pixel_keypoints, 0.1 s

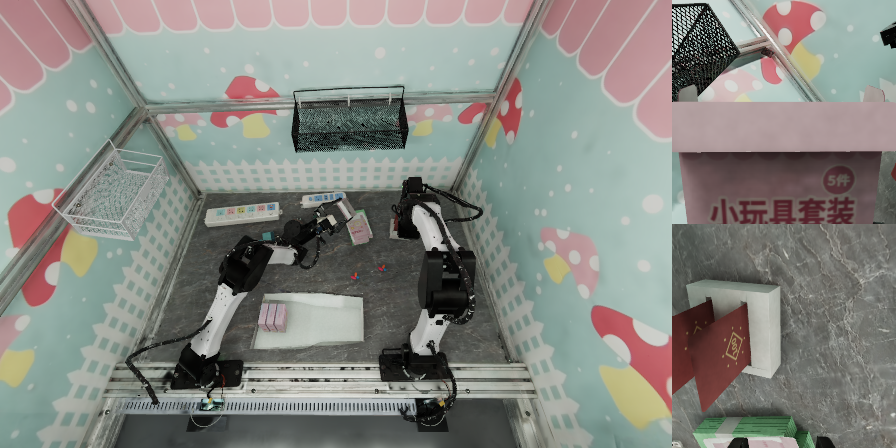R 240 21 963, 8 31 95, -13 95 -29, 29. L 27 -51 965, 84 -54 -7, 54 83 13, 65. Camera 922, -2 -60 -80

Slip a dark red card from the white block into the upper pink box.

R575490502569493503568517502 L479506500513491499502465501
